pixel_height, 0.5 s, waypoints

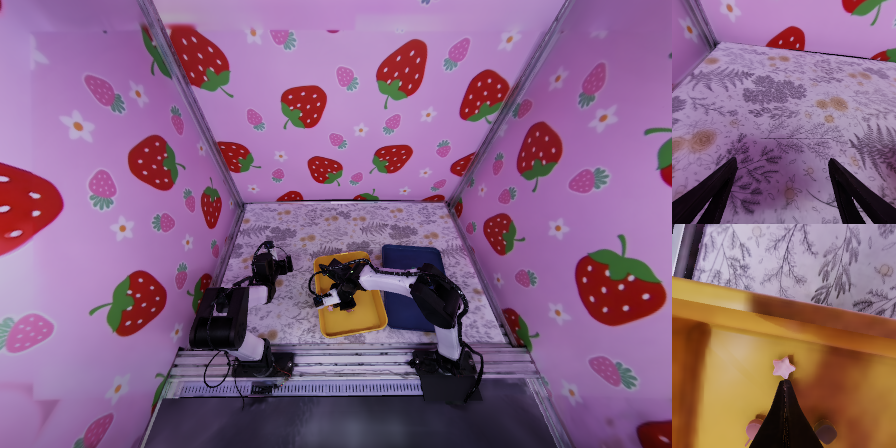R -2 868 298, -33 93 -13, -35 1 94, 0. L -249 825 485, -2 51 86, 100 -7 6, 93. Camera 889, 0 78 63, 100 0 0

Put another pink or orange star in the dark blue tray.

R336305026501499499531 L278258064500500500500
